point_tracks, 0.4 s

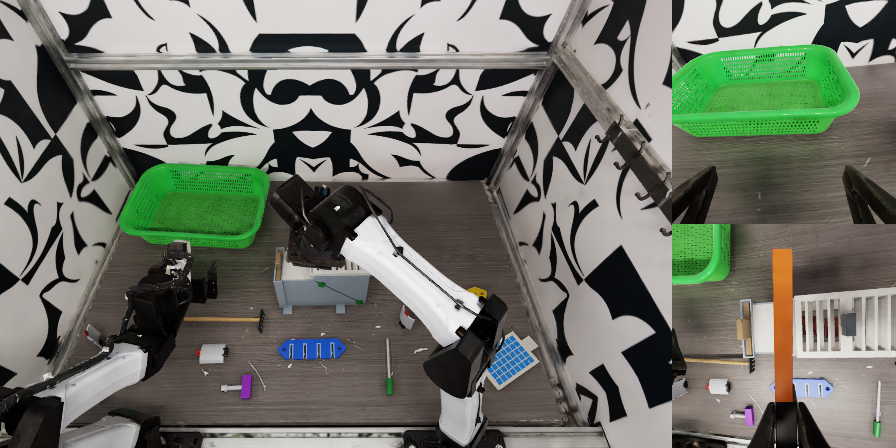R -48 63 742, -17 27 95, 98 12 14, 13. L -327 92 867, 0 -56 83, 99 9 7, 90. Camera 884, 1 -62 -79
0: (319.1, 242.3, 0.628)
1: (303.2, 255.1, 0.740)
2: (319.8, 256.9, 0.744)
10: (175.1, 302.3, 0.767)
11: (217.7, 266.1, 0.871)
12: (169.0, 262.0, 0.863)

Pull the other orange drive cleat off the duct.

0: (344.3, 224.3, 0.662)
1: (330.3, 240.2, 0.775)
2: (340.0, 241.1, 0.777)
10: (175.1, 302.2, 0.767)
11: (217.7, 266.0, 0.871)
12: (168.9, 262.0, 0.863)
